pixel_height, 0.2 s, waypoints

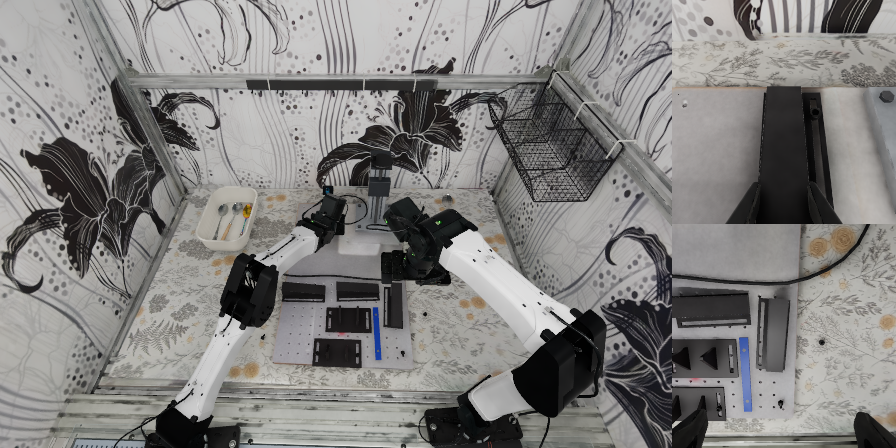R 159 668 408, 2 97 25, 100 -1 -5, 91. L -33 818 721, 5 62 78, 100 -1 -5, 29. Camera 869, -1 76 65, 100 2 0

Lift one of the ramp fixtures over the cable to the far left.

R410278200 L330221044499500500495
